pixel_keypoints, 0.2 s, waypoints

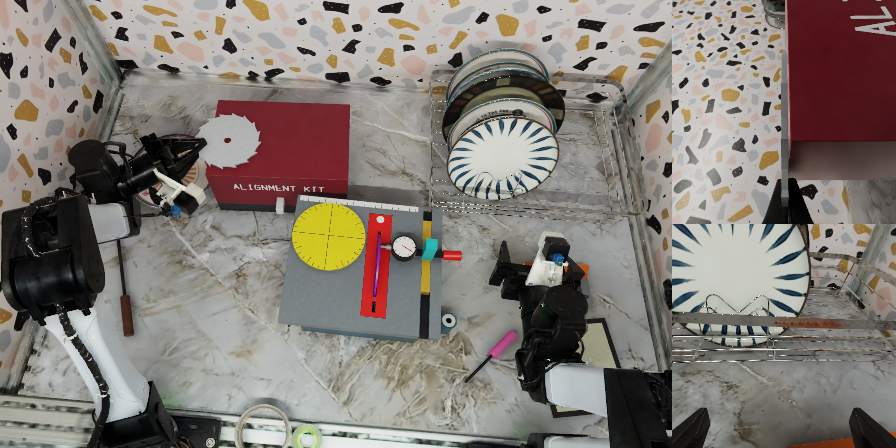R 349 49 868, 16 -74 65, 99 13 -10, 93. L -251 -145 894, 84 -48 24, -1 43 90, 3. Camera 887, 1 -43 -90

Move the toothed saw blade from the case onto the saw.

R701626500 L301415475363374476361364482
